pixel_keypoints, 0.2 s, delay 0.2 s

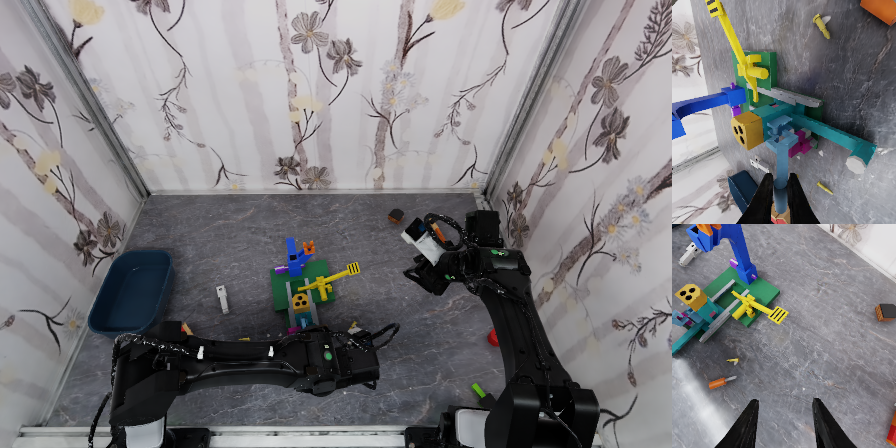R 173 96 811, -53 10 84, 64 -60 48, 36. L -53 248 810, -16 -8 98, 16 98 11, 9. Camera 903, 0 -64 -77

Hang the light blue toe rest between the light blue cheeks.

R622564500570579498586551502 L483702503477673502476660504
